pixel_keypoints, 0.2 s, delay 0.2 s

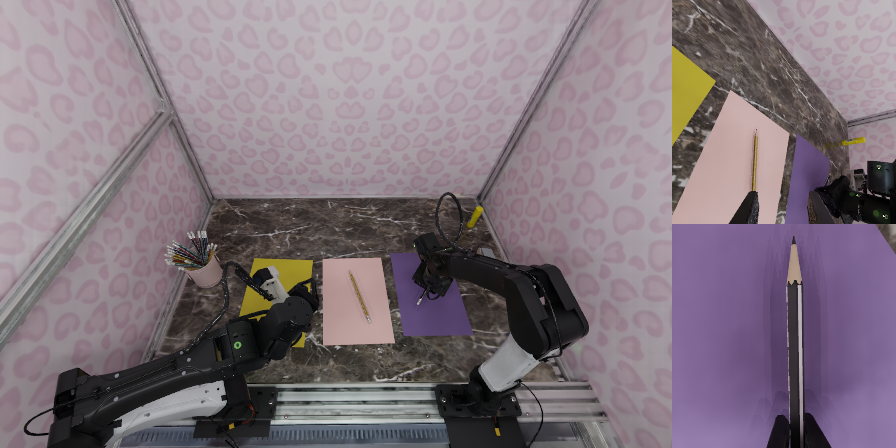R 301 198 909, 15 42 89, 81 47 -36, 6. L -69 152 683, 26 -41 87, 62 -62 -48, 29. Camera 847, 1 -65 -76

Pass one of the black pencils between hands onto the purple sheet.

R598580504586589507599599499 L452645500479584497465601503
